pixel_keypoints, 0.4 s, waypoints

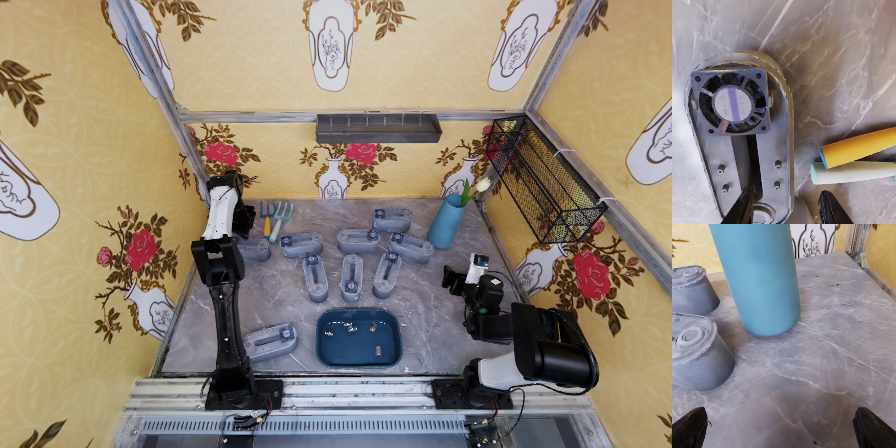R 409 154 917, 7 -48 88, 99 16 1, 92. L -319 27 1004, 0 58 82, 16 -81 57, 41. Camera 886, -1 -64 -76

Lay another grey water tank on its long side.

R637608500 L406487523418506522412530513
